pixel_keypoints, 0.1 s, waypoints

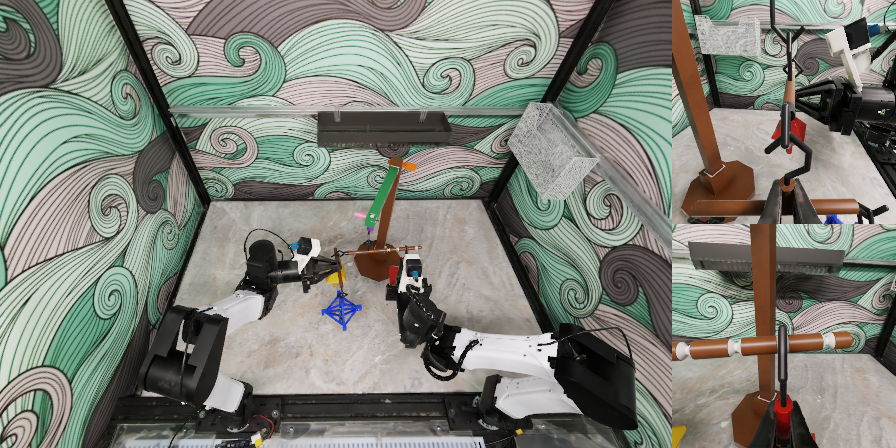R 171 97 765, 4 -77 63, 100 0 -6, 10. L 1 106 766, 99 -9 10, 14 75 -65, 10. Camera 876, 1 -65 -76

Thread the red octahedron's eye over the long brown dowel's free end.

R573624501564557500572557501 L453570499501568503500558495
